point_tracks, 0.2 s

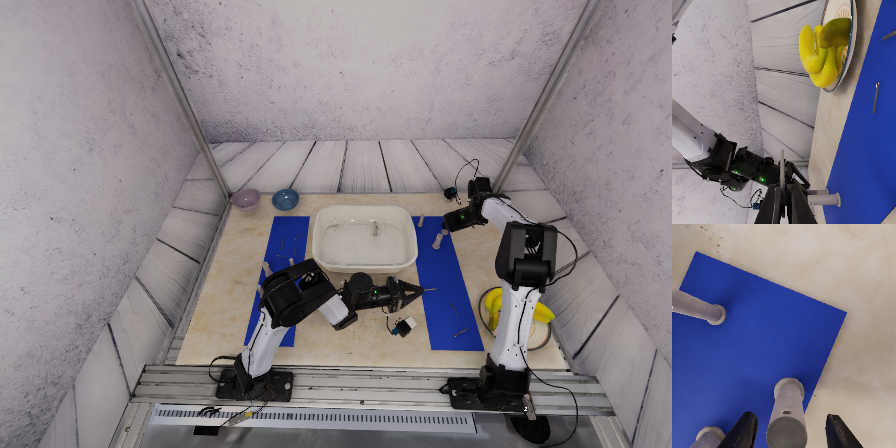R 422 0 1042, -14 25 96, 94 -28 21, 39. L 234 191 802, 99 -12 6, 3 66 75, 3. Camera 862, -4 -65 -76
0: (469.6, 214.9, 0.927)
1: (443.5, 226.4, 1.036)
2: (457.3, 221.9, 1.048)
10: (377.1, 297.0, 0.794)
11: (417.8, 293.2, 0.810)
12: (419.3, 289.3, 0.793)

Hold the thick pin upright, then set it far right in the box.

0: (469.2, 215.0, 0.929)
1: (442.6, 226.2, 1.037)
2: (456.4, 221.6, 1.050)
10: (377.1, 296.9, 0.794)
11: (417.9, 292.9, 0.809)
12: (419.3, 289.5, 0.794)
